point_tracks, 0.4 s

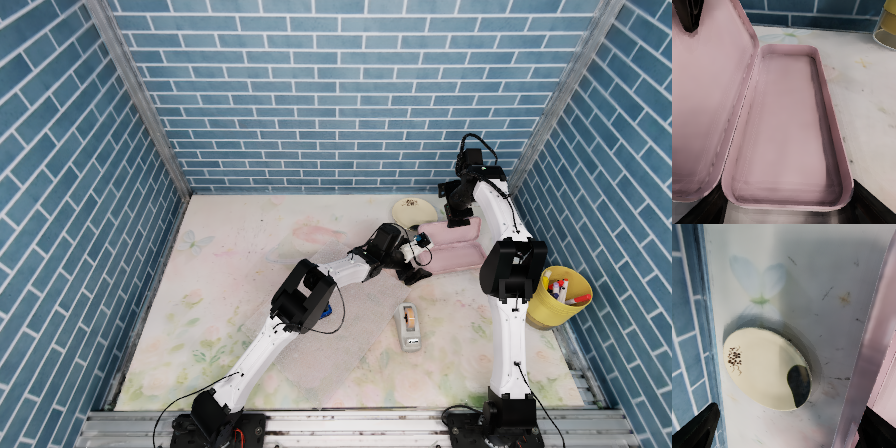R 338 -41 1049, -8 29 95, 17 95 -27, 93. L 263 118 1038, 87 14 46, 22 74 -63, 84. Camera 887, 0 -64 -77
0: (463.4, 196.2, 0.934)
1: (441.6, 193.5, 1.064)
2: (451.1, 228.1, 1.033)
10: (391.0, 259.3, 0.982)
11: (429.3, 277.4, 1.005)
12: (416.3, 249.4, 1.071)

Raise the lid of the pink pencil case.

0: (470.9, 197.0, 0.897)
1: (447.8, 196.4, 1.026)
2: (457.7, 229.2, 0.995)
10: (390.9, 259.5, 0.982)
11: (429.8, 279.0, 1.002)
12: (415.7, 248.5, 1.074)
